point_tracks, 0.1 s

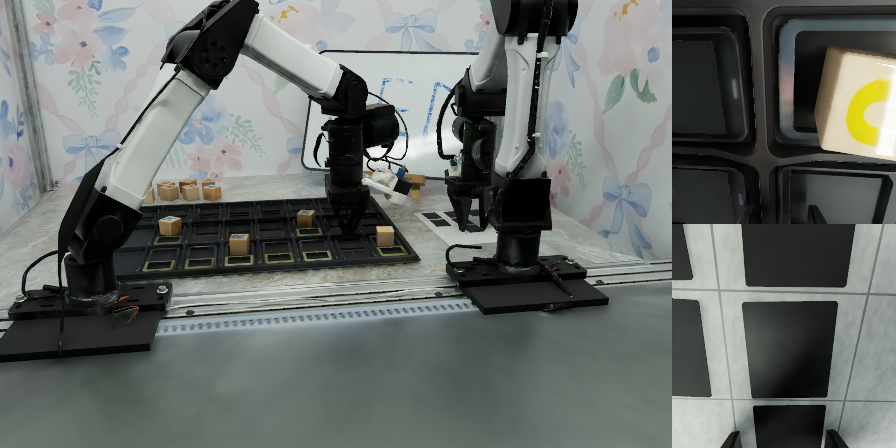R 263 -1 1104, 1 95 31, 97 -9 23, 42. L 20 7 1042, 3 92 40, 15 39 -91, 27. Camera 373, 0 -95 -32
0: (477.6, 161.8, 1.066)
1: (458.4, 224.8, 1.097)
2: (488.1, 222.0, 1.111)
10: (345.8, 164.1, 0.994)
11: (349.6, 232.9, 1.020)
12: (345.2, 222.7, 1.063)

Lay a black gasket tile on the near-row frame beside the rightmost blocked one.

0: (477.2, 162.2, 1.068)
1: (457.9, 225.0, 1.100)
2: (488.2, 221.8, 1.115)
10: (345.9, 164.1, 0.994)
11: (349.6, 232.9, 1.020)
12: (345.2, 222.6, 1.063)
